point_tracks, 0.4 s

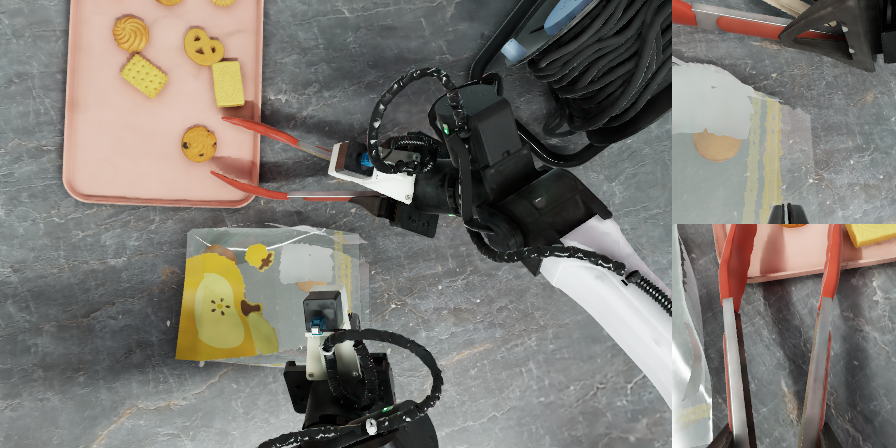R 31 -47 815, -72 -8 69, 20 -97 9, 42. L 15 109 765, 13 -62 77, 98 -4 -20, 2. Camera 854, 20 -8 -98
0: (452.0, 187.5, 0.732)
1: (358.3, 208.9, 0.812)
2: (369.3, 155.9, 0.818)
10: (335.3, 421.1, 0.672)
11: (360.7, 327.0, 0.763)
12: (340.4, 327.3, 0.767)

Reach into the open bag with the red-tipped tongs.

0: (523.9, 204.0, 0.734)
1: (417.1, 216.4, 0.805)
2: (430.3, 163.7, 0.810)
10: (348.8, 417.3, 0.692)
11: (360.7, 325.0, 0.785)
12: (342.3, 325.4, 0.786)
